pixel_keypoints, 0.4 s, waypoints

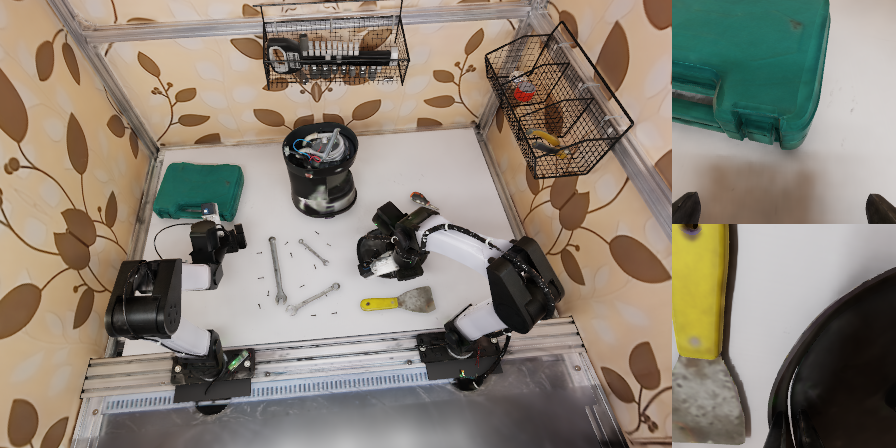R 168 127 969, 1 50 86, -25 -84 49, 7. L -324 16 1053, -9 -43 90, 99 -14 3, 94. Camera 956, -2 -52 -86

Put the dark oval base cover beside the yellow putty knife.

R566548528562581526559572522 L379539500
